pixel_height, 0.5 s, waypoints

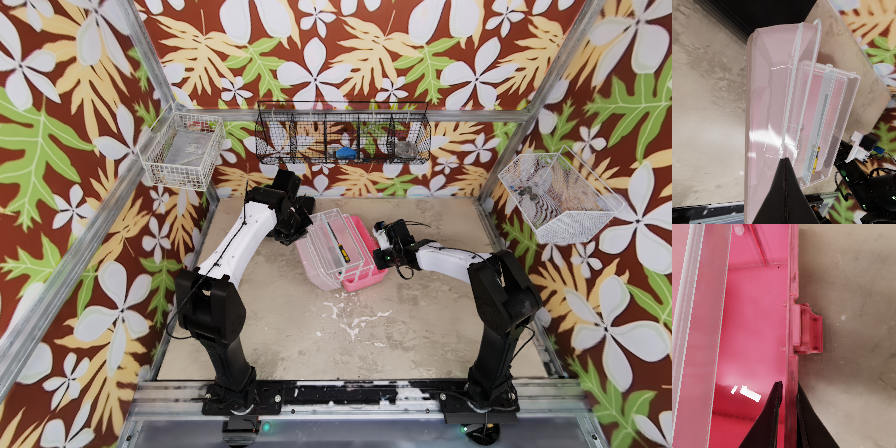R 148 821 516, -31 83 45, 92 14 38, 10. L -94 665 498, 27 92 29, 82 -38 44, 1. Camera 878, 0 78 63, 100 0 0

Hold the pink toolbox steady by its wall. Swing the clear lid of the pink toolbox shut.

R379258057500499500516 L308233216509510483501
